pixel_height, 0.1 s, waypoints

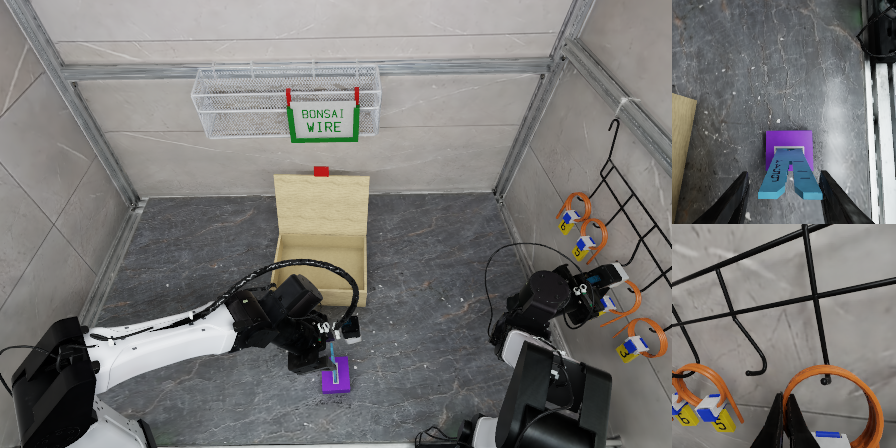R 506 627 391, 96 -9 27, 29 22 -93, 6. L -21 756 311, 55 83 5, 5 3 -100, 55. Camera 885, -1 76 65, 100 1 0

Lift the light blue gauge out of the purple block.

R609283257500500499494 L331355122498501501501
